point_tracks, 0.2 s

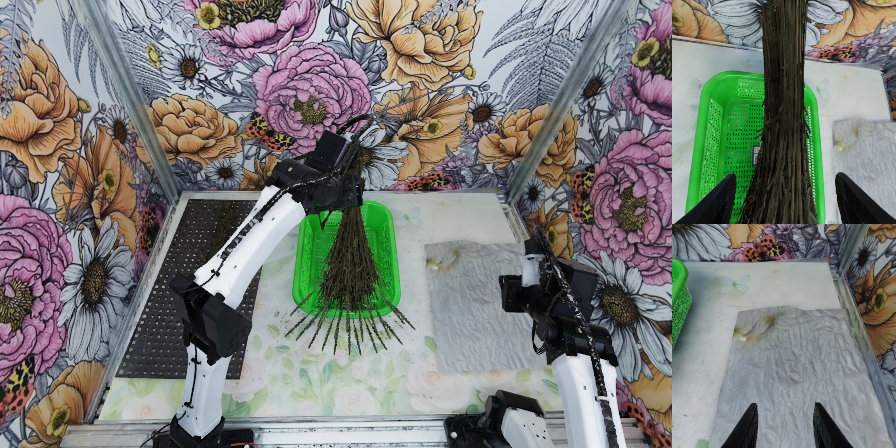R 382 122 767, 3 -22 97, 100 1 -3, 40. L 10 -61 798, 24 1 97, 96 -16 -24, 72. Camera 865, 2 -65 -76
0: (541.8, 305.0, 0.650)
1: (498.4, 280.0, 0.768)
2: (526.3, 280.5, 0.766)
10: (325.9, 192.0, 0.682)
11: (360.2, 193.4, 0.787)
12: (320.9, 200.6, 0.809)

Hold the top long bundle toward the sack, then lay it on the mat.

0: (541.7, 305.0, 0.650)
1: (498.3, 280.1, 0.768)
2: (526.3, 280.6, 0.766)
10: (326.6, 192.9, 0.684)
11: (360.9, 194.7, 0.789)
12: (321.5, 201.6, 0.811)
